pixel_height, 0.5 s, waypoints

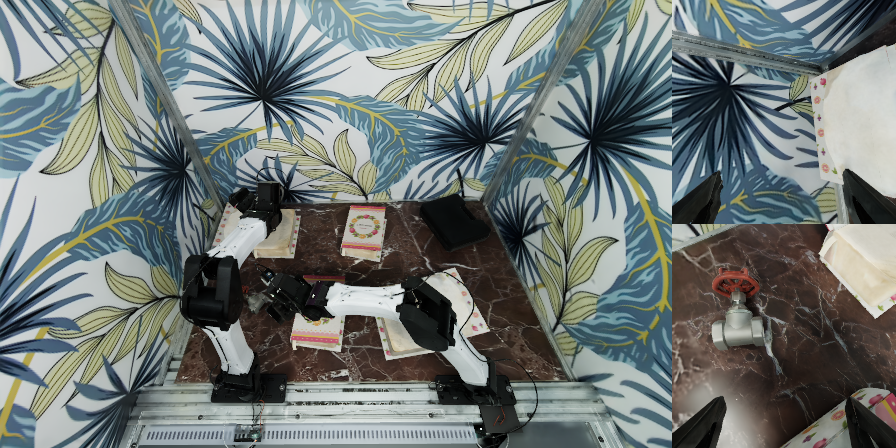R -184 793 375, -51 73 45, 60 -7 80, 90. L -327 651 629, -71 37 59, 42 90 -6, 90. Camera 879, -2 77 64, 100 3 0

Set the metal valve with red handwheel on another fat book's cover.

R268302067501488513499 L242207228500500500501
